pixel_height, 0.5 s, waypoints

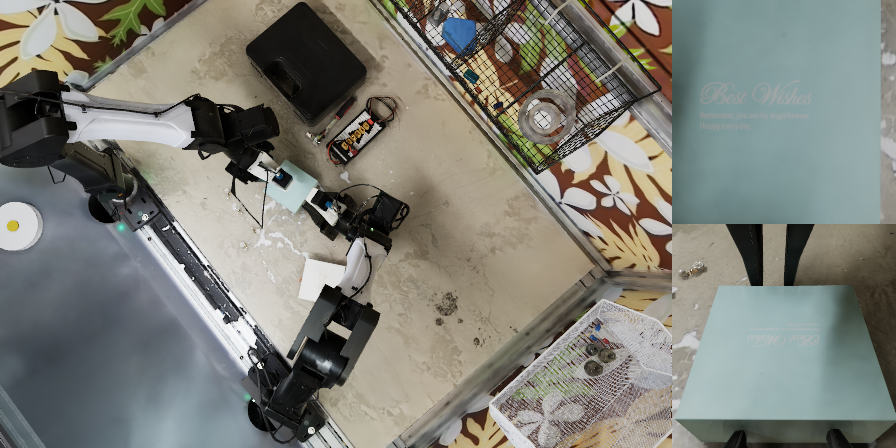R -54 902 132, -77 39 51, 56 2 83, 40. L -157 893 191, 31 92 -25, -58 -3 -82, 20. Camera 924, 0 100 9, 100 0 0

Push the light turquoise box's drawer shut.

R315203032500499501499 L262169035503499500501
